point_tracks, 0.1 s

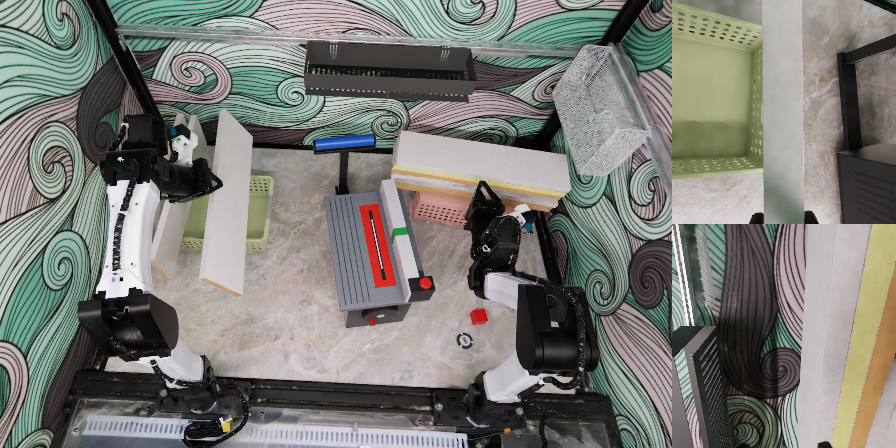R 347 -83 972, 11 -85 52, -2 52 85, 29. L -261 -84 870, 37 0 93, 90 -26 -35, 15. Camera 1000, 2 -51 -86
0: (485.0, 232.4, 0.910)
1: (484.2, 183.1, 0.951)
2: (477.5, 195.3, 0.993)
10: (173.1, 179.0, 0.758)
11: (221.1, 182.5, 0.864)
12: (208.1, 187.3, 0.876)

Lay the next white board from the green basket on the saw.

0: (484.9, 232.5, 0.910)
1: (484.3, 183.0, 0.950)
2: (477.4, 195.4, 0.993)
10: (181.5, 186.8, 0.736)
11: (234.3, 186.2, 0.833)
12: (228.0, 190.0, 0.843)
